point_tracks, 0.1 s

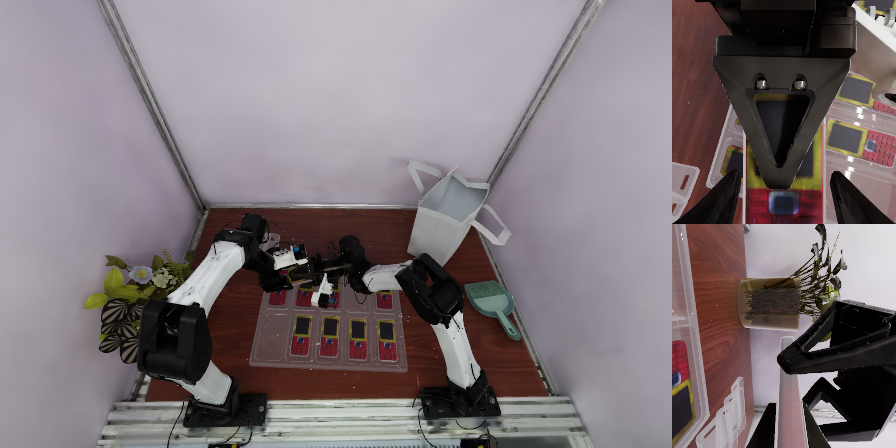R -124 154 856, -98 19 -11, -4 -64 -77, 12. L -142 153 844, 49 46 74, 22 76 -61, 66. Camera 903, 3 -65 -76
0: (333.8, 267.6, 0.869)
1: (295.0, 278.6, 0.868)
2: (293.4, 273.1, 0.844)
10: (259.1, 261.6, 0.755)
11: (289.1, 289.7, 0.817)
12: (285.8, 264.1, 0.870)

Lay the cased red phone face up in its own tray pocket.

0: (334.2, 267.0, 0.867)
1: (294.9, 276.8, 0.861)
2: (293.9, 273.5, 0.845)
10: (258.5, 260.7, 0.752)
11: (288.6, 289.0, 0.815)
12: (285.3, 263.3, 0.867)
